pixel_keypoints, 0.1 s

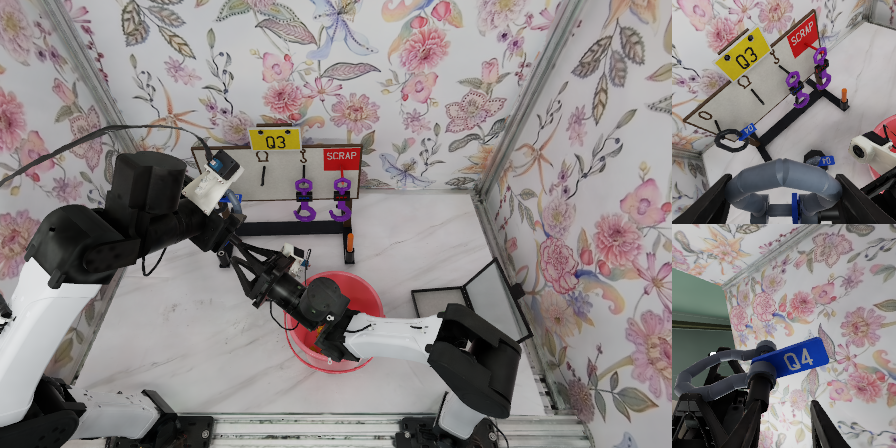R -178 59 652, -79 -60 10, -49 72 49, 35. L -195 -32 606, 29 -24 93, 77 63 -7, 75. Camera 880, 1 -64 -77

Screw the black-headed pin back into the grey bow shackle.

R460606481413532460410552497 L337495497398482501374453494
